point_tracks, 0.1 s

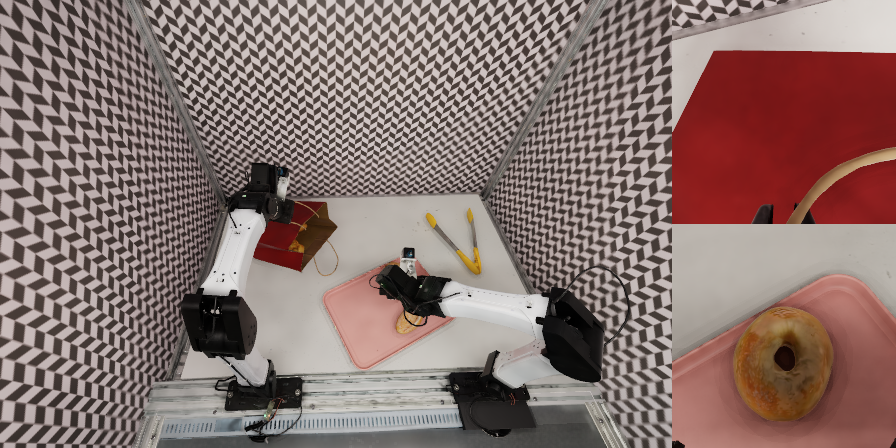R 199 172 851, 6 -9 99, 100 6 -5, 92. L -160 -41 823, 7 -1 100, 98 20 -6, 8. Camera 881, 0 -62 -78
0: (408.3, 292.9, 0.732)
1: (382.1, 278.5, 0.854)
2: (418.7, 281.1, 0.849)
10: (270.2, 208.4, 0.704)
11: (287.0, 211.3, 0.822)
12: (278.0, 209.4, 0.824)

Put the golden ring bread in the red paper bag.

0: (409.1, 293.9, 0.733)
1: (383.2, 279.3, 0.856)
2: (420.4, 281.9, 0.848)
10: (270.2, 208.4, 0.704)
11: (286.9, 211.2, 0.822)
12: (278.1, 209.4, 0.824)
